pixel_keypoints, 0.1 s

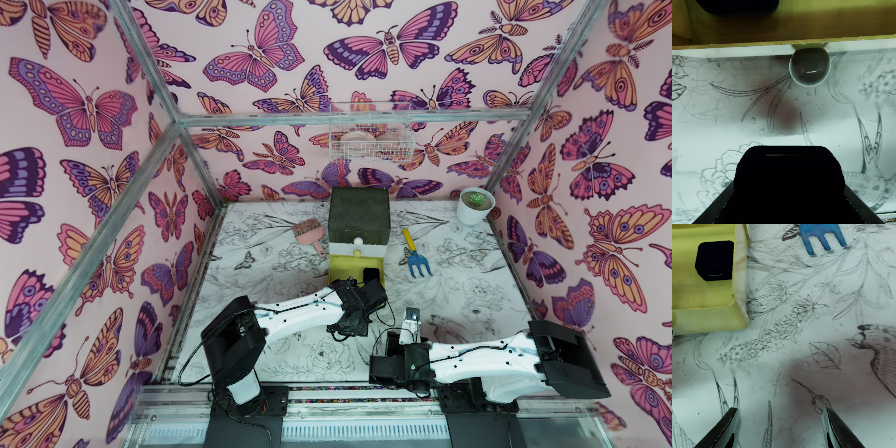R 190 316 786, 11 -11 99, 99 12 -10, 57. L 35 299 812, 5 52 85, 99 9 -11, 58. Camera 898, -2 -63 -78

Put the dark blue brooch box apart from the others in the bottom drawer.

R573703500555663499578669501 L517620522522637521510635515
